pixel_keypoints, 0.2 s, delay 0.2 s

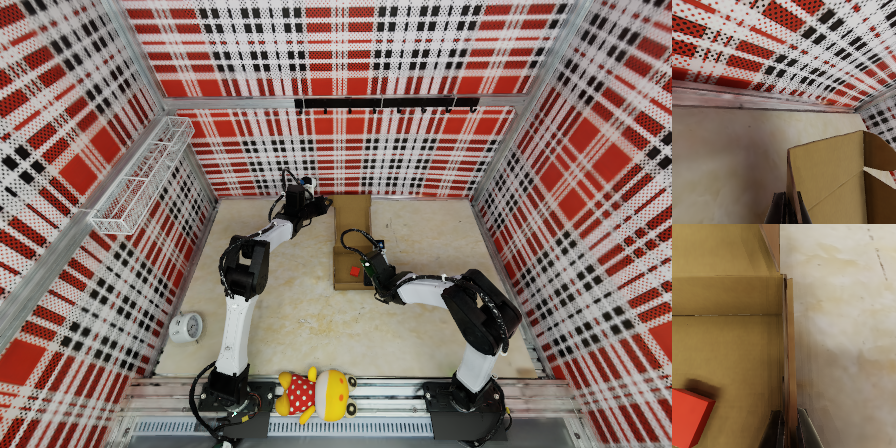R 141 158 959, 1 -10 99, 100 -1 -1, 5. L -26 -83 1040, 65 -31 69, 68 -16 -72, 0. Camera 882, -1 -63 -77

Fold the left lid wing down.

R545582500537567500542567500 L479475455497465484491466479
